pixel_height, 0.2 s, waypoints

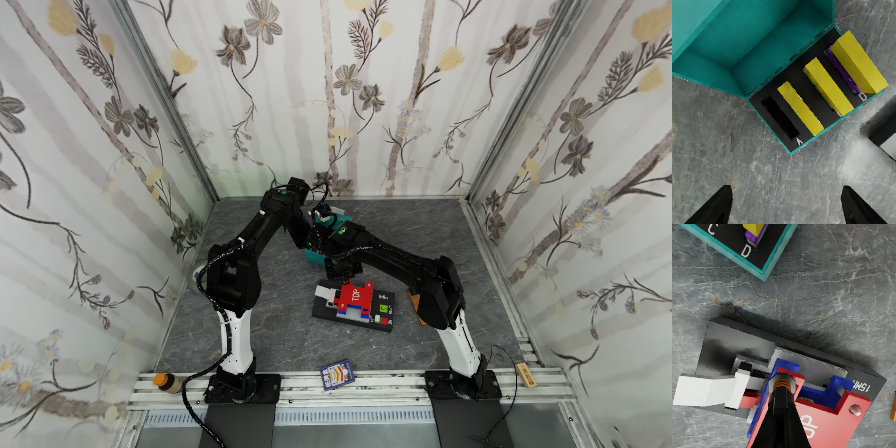R 27 772 421, 7 98 18, 98 -10 18, 7. L -106 754 559, 17 96 22, 49 11 -87, 78. Camera 908, 0 78 63, 100 0 0

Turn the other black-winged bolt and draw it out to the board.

R344275136500493501493 L305236154500500500501
